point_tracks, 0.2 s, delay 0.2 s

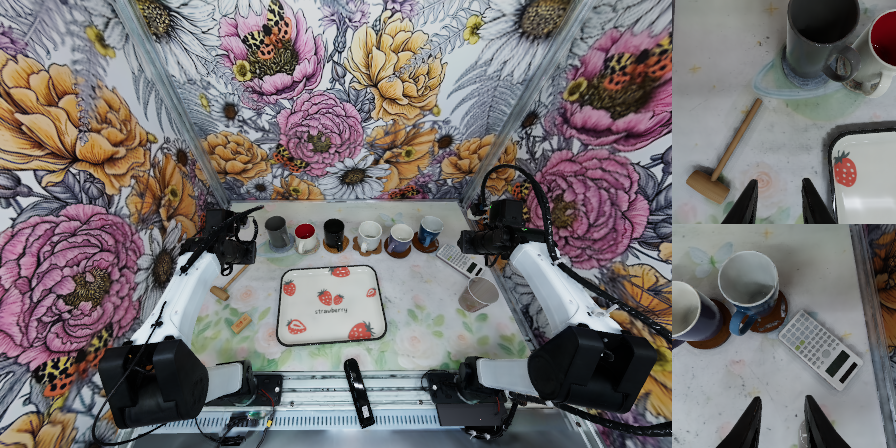R 410 62 733, 3 11 99, 100 6 -4, 32. L -279 93 731, 0 17 99, 100 1 0, 31. Camera 794, 0 -65 -76
0: (489.0, 242.1, 0.614)
1: (457.0, 243.0, 0.734)
2: (473.9, 244.0, 0.732)
10: (230.7, 251.6, 0.613)
11: (255.7, 253.6, 0.731)
12: (239.5, 253.4, 0.731)

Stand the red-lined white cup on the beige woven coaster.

0: (489.0, 242.1, 0.613)
1: (457.0, 242.9, 0.734)
2: (473.9, 243.9, 0.732)
10: (223.7, 256.6, 0.602)
11: (249.0, 255.4, 0.723)
12: (232.1, 256.3, 0.720)
